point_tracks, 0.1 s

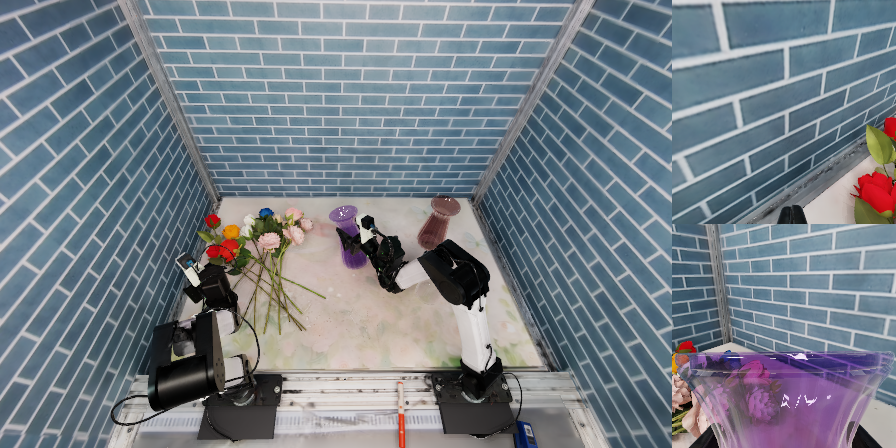R 39 5 927, -65 -65 40, 76 -49 44, 68. L -435 141 820, -79 -34 50, 59 -61 52, 0. Camera 876, 1 -65 -76
0: (372.4, 249.9, 0.879)
1: (337.6, 232.1, 0.908)
2: (356.9, 219.3, 0.947)
10: (212.9, 290.0, 0.760)
11: (192.9, 269.0, 0.825)
12: (187.1, 273.7, 0.815)

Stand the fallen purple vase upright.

0: (376.7, 251.7, 0.871)
1: (345.9, 231.8, 0.915)
2: (356.1, 224.9, 0.935)
10: (212.9, 290.0, 0.760)
11: (192.9, 268.9, 0.825)
12: (187.1, 273.6, 0.815)
